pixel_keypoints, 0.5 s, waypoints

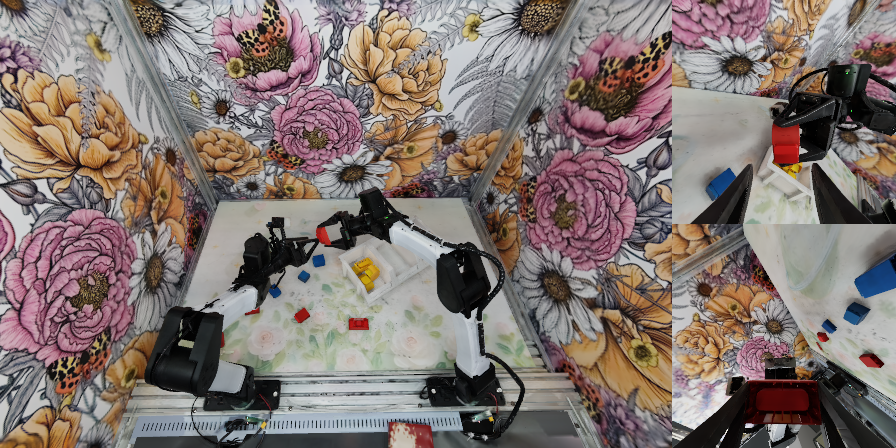R -36 35 875, -93 25 25, 32 91 27, 63. L -79 53 846, 74 -42 53, 60 6 -80, 56. Camera 887, 0 -65 -76

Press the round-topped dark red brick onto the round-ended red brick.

R525502500486502502492531498 L442552503483528498469523507
